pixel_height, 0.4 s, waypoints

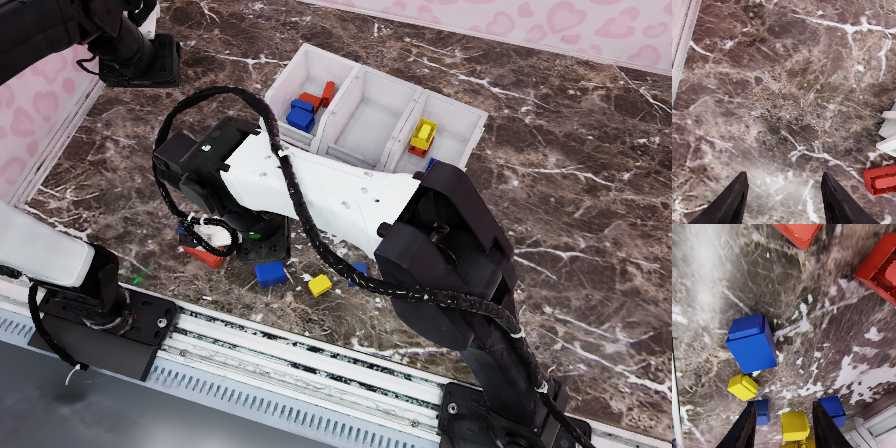R -83 633 275, 15 98 10, -7 -9 99, 40. L -276 563 524, -1 92 40, 100 0 2, 51. Camera 714, 0 90 43, 100 -1 0

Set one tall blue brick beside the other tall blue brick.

R265258072491481500499 L159080151500500500500
